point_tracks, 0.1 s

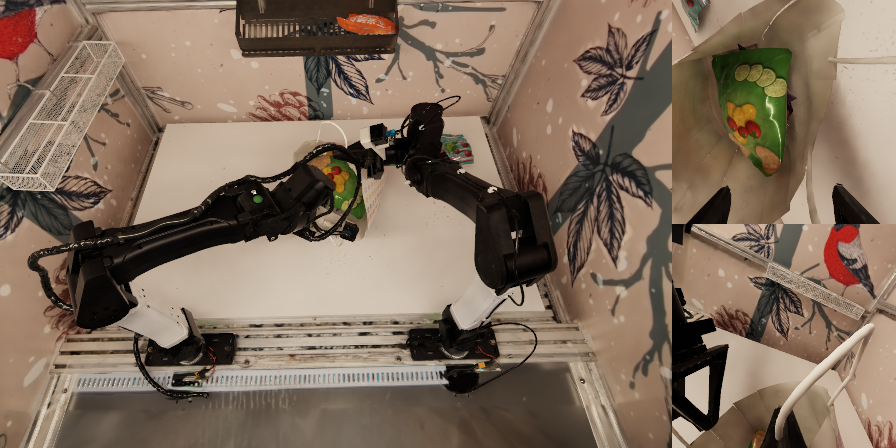R 6 -146 746, -100 6 0, -6 -99 14, 2. L -43 -36 782, 26 -14 96, -37 90 23, 66. Camera 855, -2 -52 -85
0: (395.1, 152.2, 0.746)
1: (339.3, 160.4, 0.744)
2: (338.7, 150.6, 0.747)
10: (297.2, 213.7, 0.667)
11: (310.2, 225.2, 0.791)
12: (323.9, 190.1, 0.772)

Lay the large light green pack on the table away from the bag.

0: (395.1, 152.1, 0.746)
1: (339.3, 159.9, 0.744)
2: (338.8, 150.8, 0.747)
10: (303.2, 198.6, 0.682)
11: (319.1, 217.5, 0.803)
12: (336.7, 180.8, 0.782)
